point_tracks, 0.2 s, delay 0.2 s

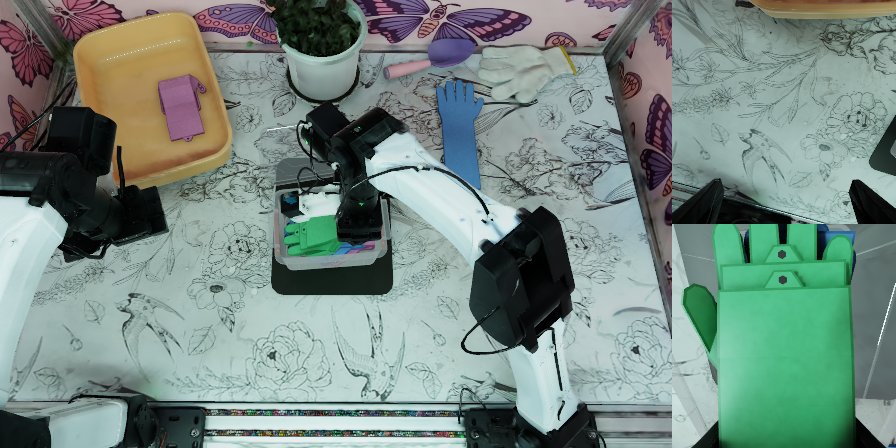R 31 -4 839, -3 40 92, -6 -91 40, 64. L -304 13 737, -6 23 97, 94 -31 13, 91. Camera 864, 1 -38 -93
0: (359.6, 187.8, 0.729)
1: (356.4, 245.1, 0.822)
2: (352.5, 199.0, 0.856)
10: (93.9, 212.4, 0.620)
11: (165.1, 221.3, 0.744)
12: (88.9, 245.2, 0.729)

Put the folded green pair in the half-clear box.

0: (364.1, 188.2, 0.732)
1: (361.3, 240.6, 0.829)
2: (358.1, 200.4, 0.857)
10: (93.8, 212.5, 0.620)
11: (165.1, 221.2, 0.744)
12: (89.0, 245.2, 0.730)
